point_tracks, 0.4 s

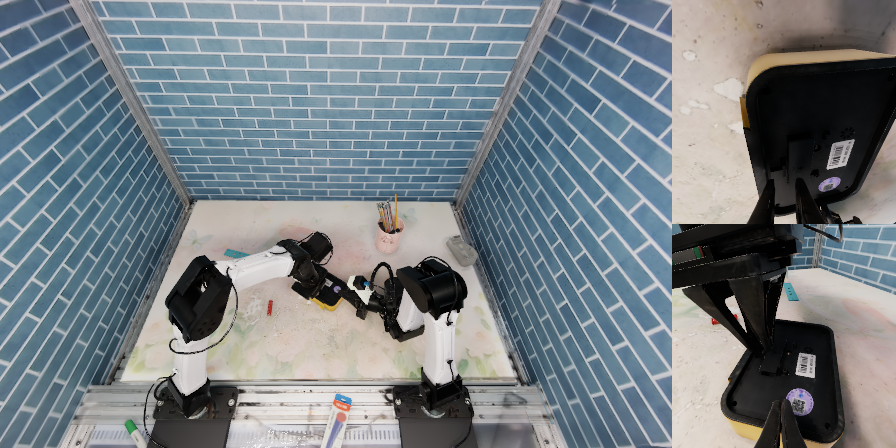R 22 223 922, -90 -16 40, 39 -71 59, 0. L -60 211 918, 20 55 81, 57 -74 36, 14. Camera 899, 1 -65 -76
0: (378.8, 303.8, 0.874)
1: (341.6, 296.3, 0.916)
2: (343.9, 291.0, 0.928)
10: (306.3, 274.6, 0.821)
11: (320.4, 285.6, 0.924)
12: (313.9, 294.4, 0.912)

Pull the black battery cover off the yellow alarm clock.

0: (378.9, 304.7, 0.876)
1: (341.8, 297.7, 0.919)
2: (344.1, 292.4, 0.931)
10: (309.0, 269.9, 0.824)
11: (327.1, 282.9, 0.923)
12: (309.3, 293.5, 0.911)
